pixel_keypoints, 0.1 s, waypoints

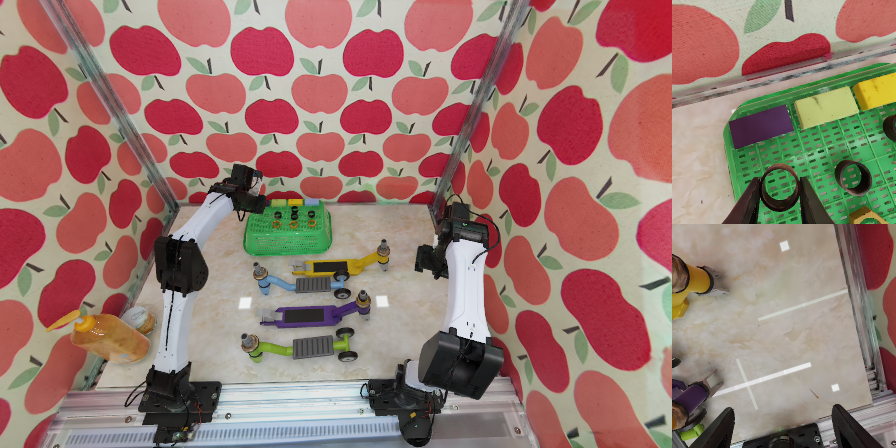R 267 131 766, 4 46 88, 96 22 -16, 65. L -285 -67 1030, 12 8 99, 98 18 -13, 27. Camera 879, 2 -66 -75

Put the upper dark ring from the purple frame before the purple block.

R608547501578563502612577500 L410470519428478518420476516
